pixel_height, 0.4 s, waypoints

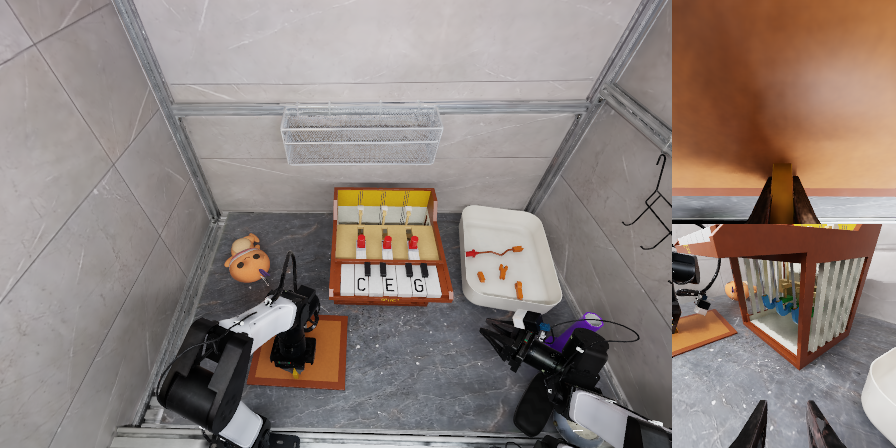R 345 744 343, -73 15 67, 68 2 74, 29. L -121 853 289, -1 98 -21, 100 0 -6, 12. Camera 877, -2 73 68, 100 2 0

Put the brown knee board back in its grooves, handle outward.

R489328132500500500501 L294361070501500499488
